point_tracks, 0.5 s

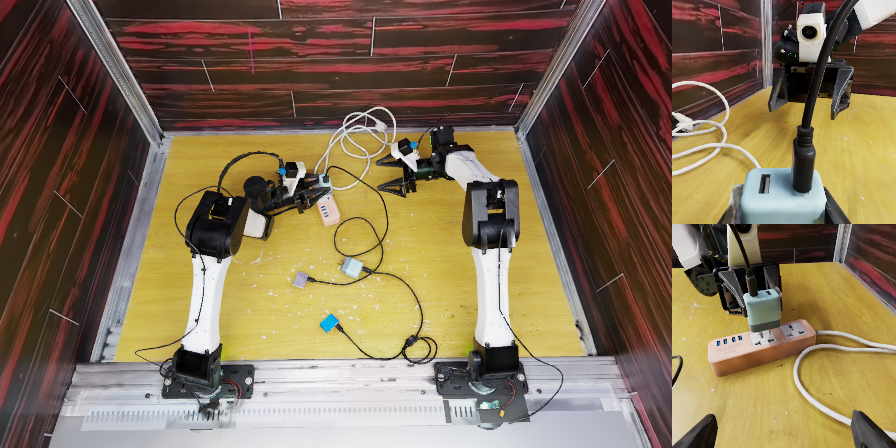R 124 -132 1071, -97 11 22, 2 -85 52, 81. L -34 -108 1063, 94 -31 9, 32 81 -49, 41. Camera 951, -1 -50 -86
0: (426.8, 168.9, 1.044)
1: (382.3, 190.2, 1.045)
2: (381.0, 160.8, 1.098)
10: (280.8, 197.5, 1.052)
11: (327.0, 192.5, 1.048)
12: (320.1, 175.3, 1.078)

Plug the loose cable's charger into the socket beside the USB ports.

0: (426.8, 168.9, 1.044)
1: (382.4, 190.4, 1.044)
2: (381.0, 160.6, 1.098)
10: (282.5, 201.0, 1.060)
11: (325.9, 189.8, 1.068)
12: (323.5, 184.2, 1.078)
